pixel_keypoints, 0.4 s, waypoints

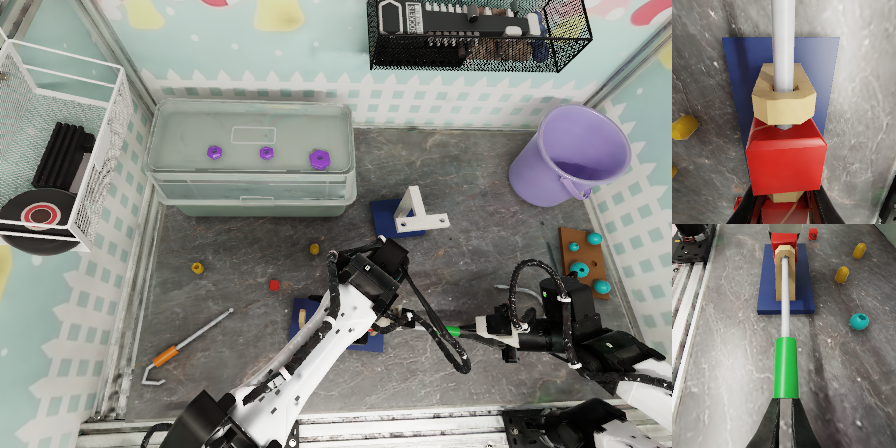R 257 216 655, -85 14 51, 10 -91 41, 7. L 17 187 643, -8 43 90, -9 89 -44, 26. Camera 750, 7 -40 -91

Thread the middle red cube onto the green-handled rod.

R698665500629671502628655498 L517621442510646464510630446
